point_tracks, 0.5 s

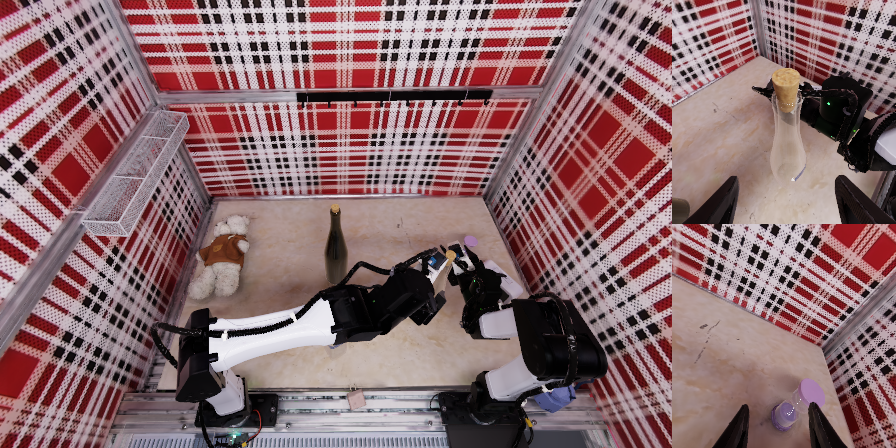R 370 86 903, 2 -67 74, 86 -36 -36, 44. L 196 130 653, 65 -17 74, 67 58 -46, 70. Camera 898, -1 -64 -77
0: (470.6, 285.1, 0.814)
1: (447.8, 255.8, 0.914)
2: (469.1, 248.8, 0.892)
10: (398.5, 303.5, 0.565)
11: (443.1, 297.8, 0.633)
12: (409.6, 269.9, 0.674)

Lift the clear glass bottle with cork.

0: (471.0, 284.8, 0.813)
1: (448.1, 255.1, 0.912)
2: (469.4, 248.2, 0.889)
10: (400.0, 301.6, 0.560)
11: (445.5, 294.6, 0.626)
12: (411.5, 267.3, 0.668)
